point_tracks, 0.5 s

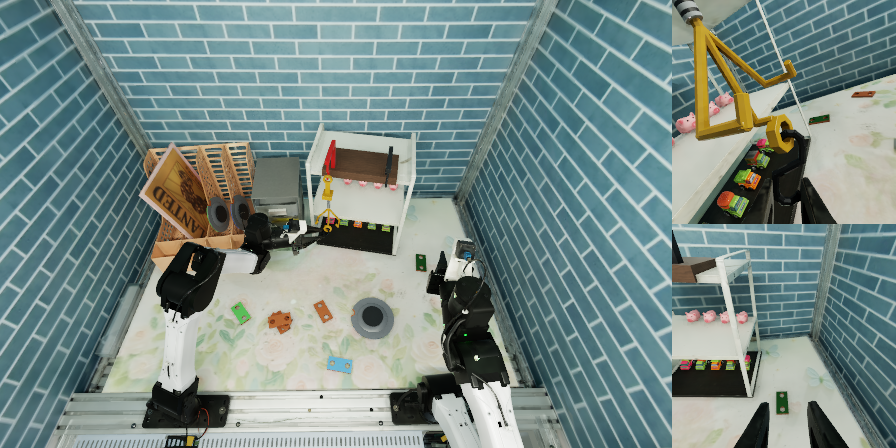R 262 76 702, 18 -64 75, 98 11 -14, 29. L -48 30 927, 99 -13 11, 15 94 -31, 21. Camera 894, 1 -64 -77
0: (455.4, 300.0, 0.612)
1: (438.4, 255.7, 0.706)
2: (460.4, 258.4, 0.699)
10: (280.6, 239.0, 0.914)
11: (321.1, 240.1, 0.920)
12: (319.3, 227.5, 0.933)

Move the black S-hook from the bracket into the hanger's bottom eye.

0: (455.4, 300.0, 0.612)
1: (438.5, 255.8, 0.706)
2: (460.4, 258.4, 0.699)
10: (280.4, 238.7, 0.913)
11: (321.7, 244.8, 0.915)
12: (318.4, 222.4, 0.937)
